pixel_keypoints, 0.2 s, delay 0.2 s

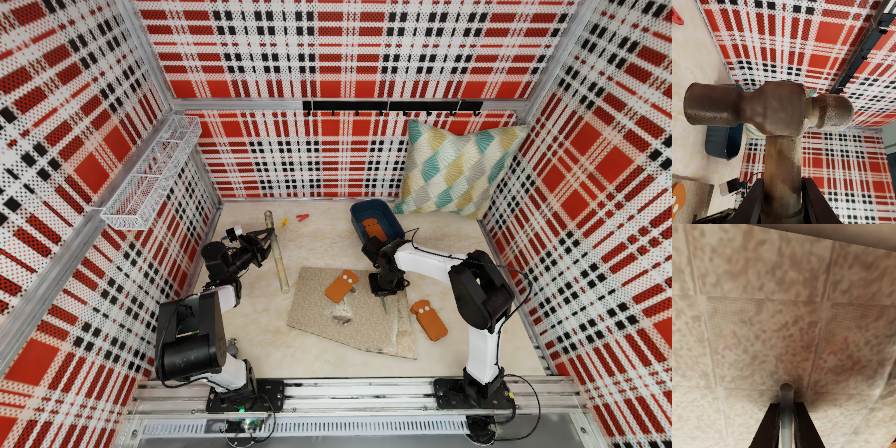R 156 236 925, -1 65 76, 99 -7 8, 8. L -196 32 837, 63 -57 53, -1 -69 -72, 22. Camera 884, 1 -64 -76

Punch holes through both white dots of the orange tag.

R551566466538591473543589476 L404553500436513510436519491
